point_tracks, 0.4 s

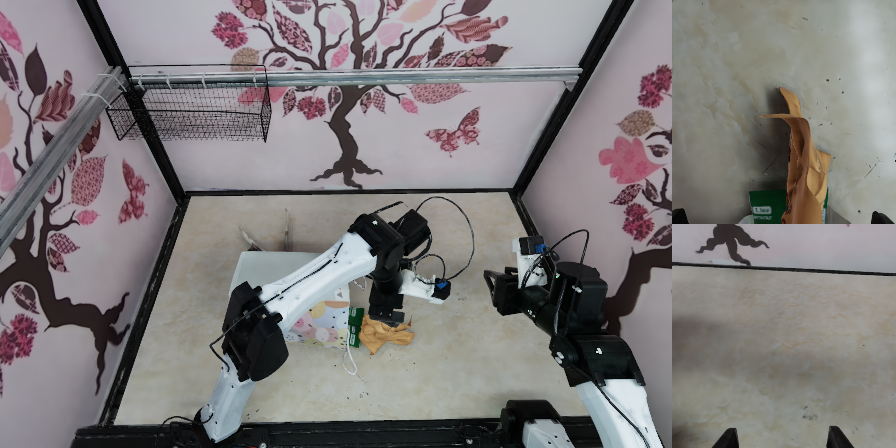R 333 103 732, -20 -34 92, 98 -10 18, 46. L 130 169 772, 28 64 71, -25 77 -59, 90. Camera 884, 0 -64 -76
0: (541.5, 307.2, 0.622)
1: (484.3, 276.5, 0.727)
2: (513.1, 272.4, 0.738)
10: (386.0, 272.3, 0.686)
11: (392.1, 326.4, 0.740)
12: (400.0, 280.5, 0.804)

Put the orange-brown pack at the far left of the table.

0: (541.6, 307.2, 0.622)
1: (484.4, 276.5, 0.727)
2: (513.1, 272.4, 0.738)
10: (383.1, 265.2, 0.699)
11: (392.0, 322.4, 0.741)
12: (402.6, 278.7, 0.810)
